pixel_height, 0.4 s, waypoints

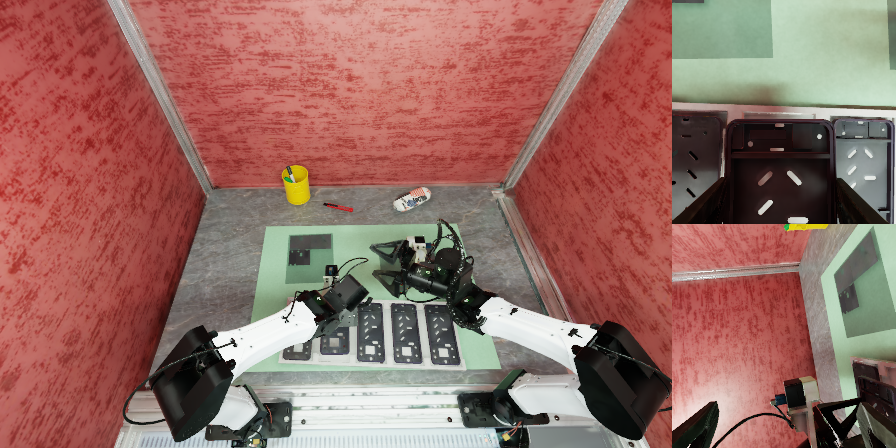R 91 668 394, -85 19 49, 13 98 -15, 95. L -15 800 323, 7 89 45, 100 -7 -1, 74. Camera 883, -1 79 61, 100 2 0

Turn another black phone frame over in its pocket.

R368281213470468516499 L335297137498475433494
